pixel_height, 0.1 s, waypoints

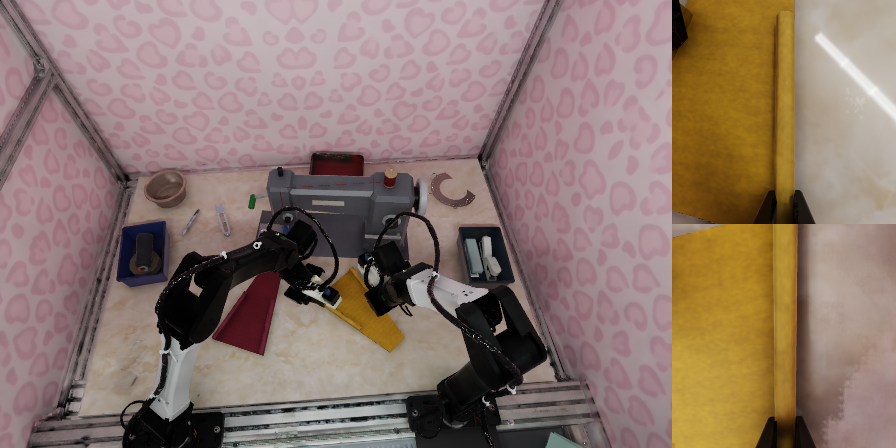R 105 978 416, -23 95 22, 83 7 56, 11. L -39 980 415, 50 83 -23, -57 12 -81, 11. Camera 998, 0 83 56, 100 0 0

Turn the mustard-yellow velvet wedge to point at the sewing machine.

R372300020499480500496 L317308020499480500495
